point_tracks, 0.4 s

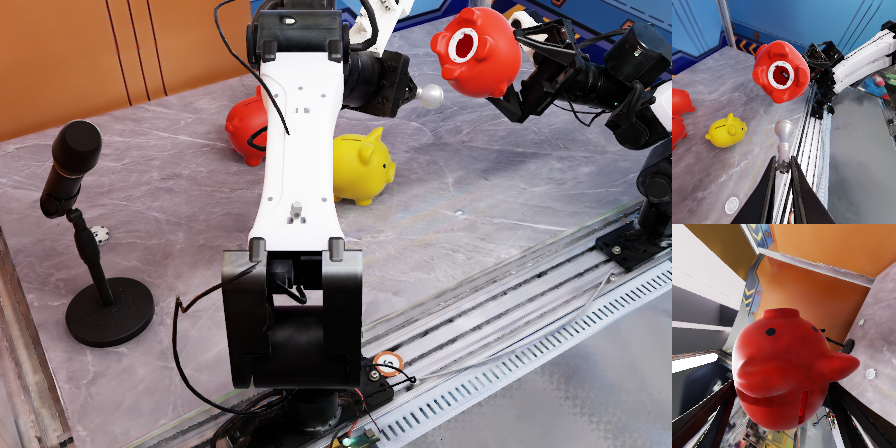R 220 -213 910, -92 -12 -37, -37 51 77, 94. L 76 -153 785, 61 -1 79, 76 29 -59, 16. Camera 712, 0 -75 -66
0: (573.4, 81.1, 0.954)
1: (526.6, 32.4, 0.866)
2: (478.7, 92.0, 0.954)
10: (338.2, 72.5, 0.691)
11: (415.2, 92.9, 0.775)
12: (389.8, 87.5, 0.796)

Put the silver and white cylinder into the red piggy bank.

0: (573.4, 81.0, 0.954)
1: (517.3, 43.7, 0.882)
2: (486.5, 81.9, 0.938)
10: (326.3, 29.2, 0.718)
11: (413.3, 32.5, 0.785)
12: (401.1, 26.4, 0.798)
